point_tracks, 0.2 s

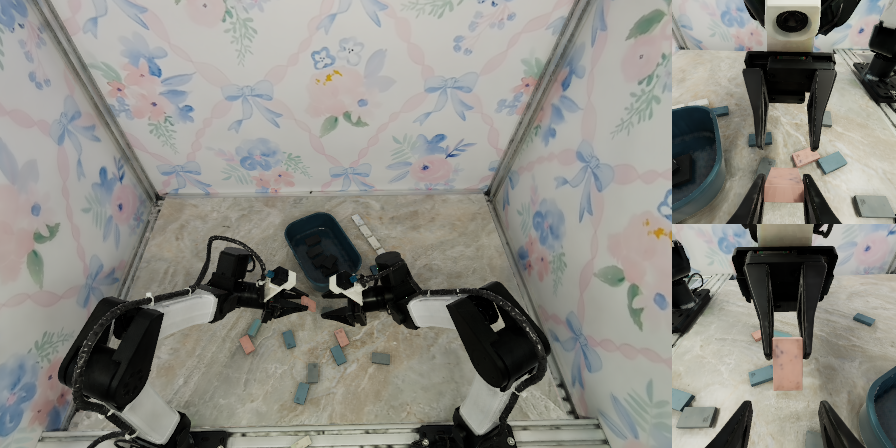R -21 196 862, -95 20 23, 0 -77 64, 49. L -80 185 852, 95 18 26, 3 76 -65, 24. Camera 907, 0 -63 -78
0: (376.0, 298.2, 0.834)
1: (327.0, 319.0, 0.840)
2: (327.4, 292.8, 0.884)
10: (251.4, 295.3, 0.822)
11: (302.0, 310.4, 0.838)
12: (302.7, 293.8, 0.866)

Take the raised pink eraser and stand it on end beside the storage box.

0: (372.5, 308.2, 0.804)
1: (321.8, 324.5, 0.828)
2: (326.6, 297.7, 0.871)
10: (239.4, 291.9, 0.808)
11: (291.0, 298.9, 0.849)
12: (289.6, 287.9, 0.867)
